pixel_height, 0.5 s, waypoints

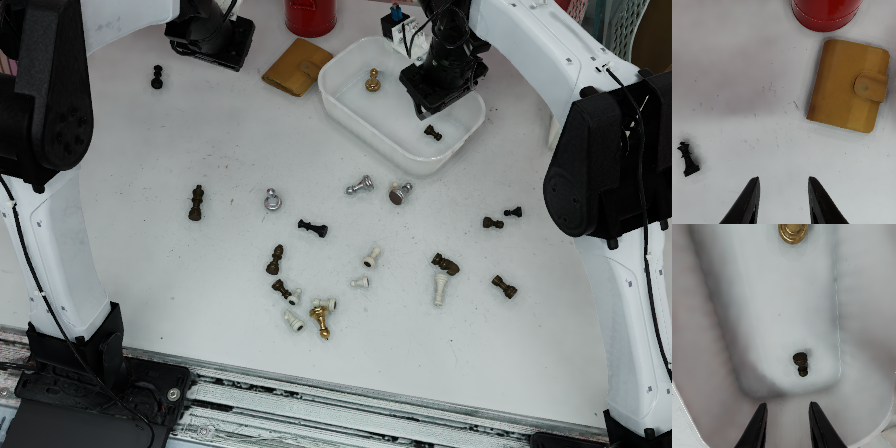R 138 632 545, -5 99 16, 80 -5 59, 29. L -155 617 633, 8 88 47, 94 8 -32, 36. Camera 717, 0 87 49, 100 -1 0

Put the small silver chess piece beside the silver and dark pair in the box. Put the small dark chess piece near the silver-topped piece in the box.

R415133115496543507501 L203059090500483497501
